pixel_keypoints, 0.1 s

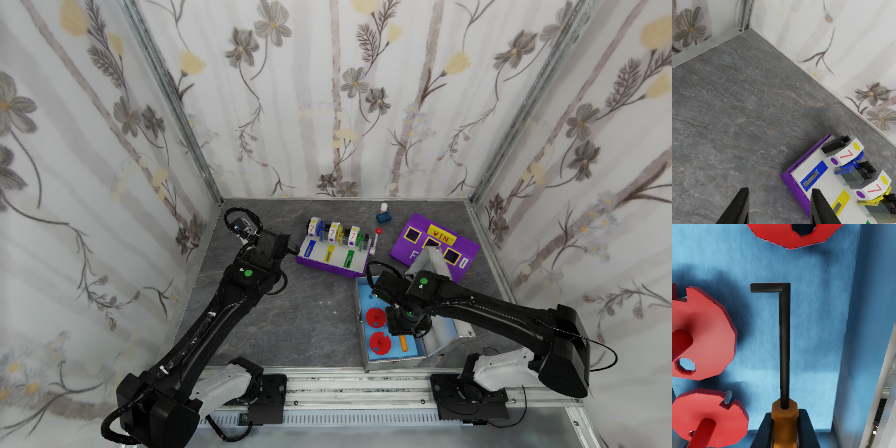R 181 292 759, 0 62 78, 100 -4 4, 15. L -199 57 767, -28 -28 92, 79 -62 5, 37. Camera 901, 1 -63 -77

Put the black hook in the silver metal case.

R576633495563656498569655498 L432556500439520500421541500
